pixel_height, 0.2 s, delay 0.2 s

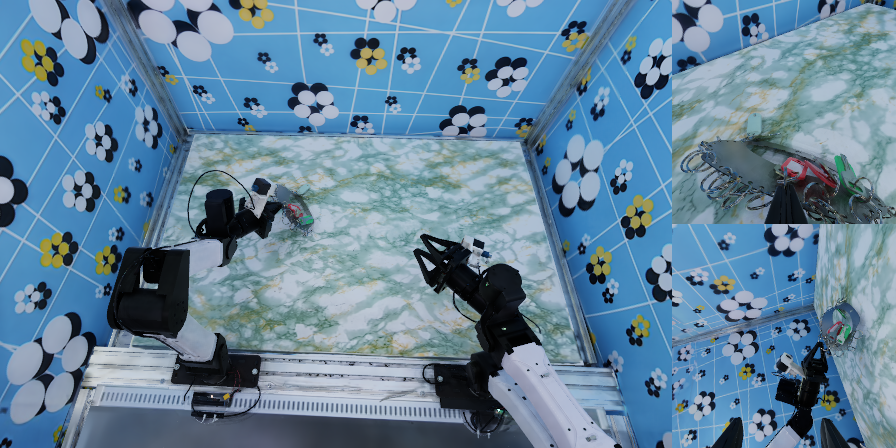R 183 713 351, -64 10 76, -13 96 -23, 46. L -162 813 520, 62 40 67, 74 -1 -68, 1. Camera 918, -1 87 50, 100 1 0

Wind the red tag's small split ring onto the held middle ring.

R423247205500500500501 L270222068502499497499
